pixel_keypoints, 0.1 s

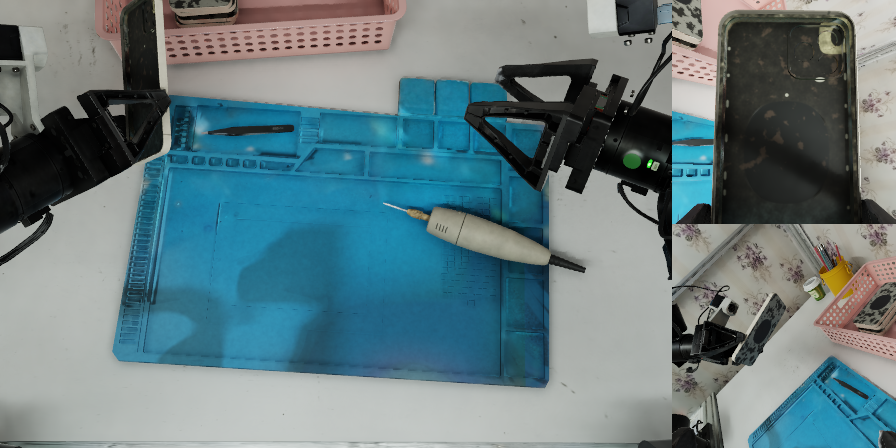R 129 -101 666, -90 -37 25, 40 -43 81, 86. L -174 -94 727, 62 -50 60, 62 -15 -77, 70. Camera 859, 0 -32 -95

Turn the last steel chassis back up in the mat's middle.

R797374474640292440668234458 L201448460338322443320331411
